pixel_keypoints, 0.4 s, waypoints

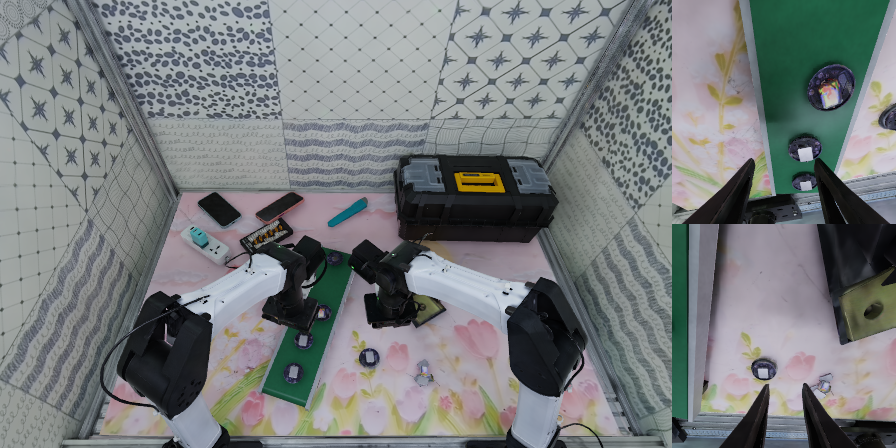R 113 224 850, 0 62 78, 100 -8 6, 31. L -96 226 853, 0 64 77, 94 26 -22, 59. Camera 887, 0 -64 -77

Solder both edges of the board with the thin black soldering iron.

R603537481577581484600572494 L453610500473656501443642499
